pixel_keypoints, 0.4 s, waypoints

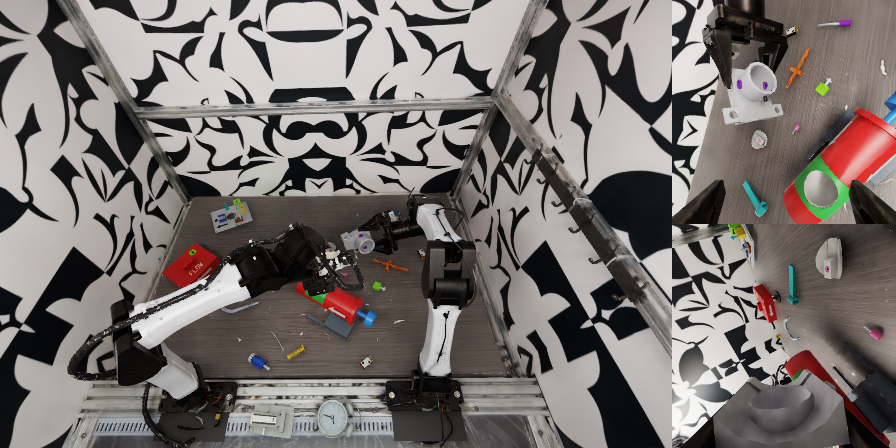R 93 44 921, -91 24 33, 38 79 47, 68. L -16 106 766, 50 5 86, 22 96 -18, 85. Camera 921, -2 -62 -78

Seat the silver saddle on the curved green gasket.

R557521435515529453520553400 L466565499498586501491531497
